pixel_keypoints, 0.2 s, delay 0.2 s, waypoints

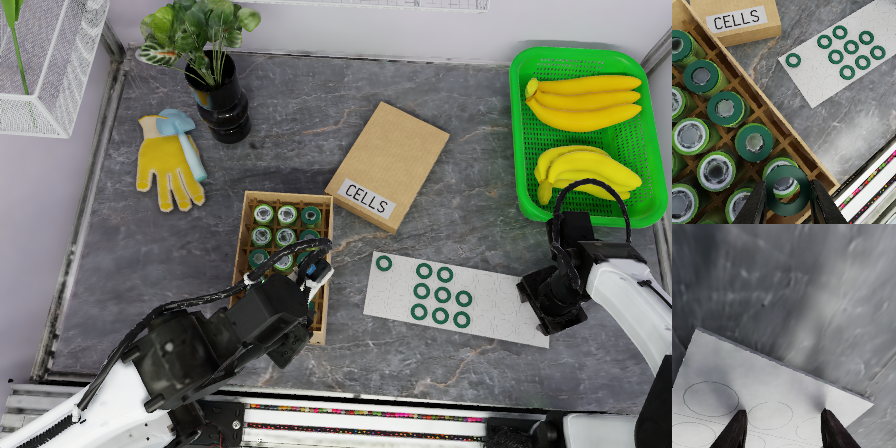R 357 159 883, -1 44 90, 36 84 -40, 50. L -52 123 709, 39 -8 92, 72 65 -25, 30. Camera 901, 0 -34 -94

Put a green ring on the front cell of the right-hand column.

R724601502686605503707662500 L417662514473646512452613511
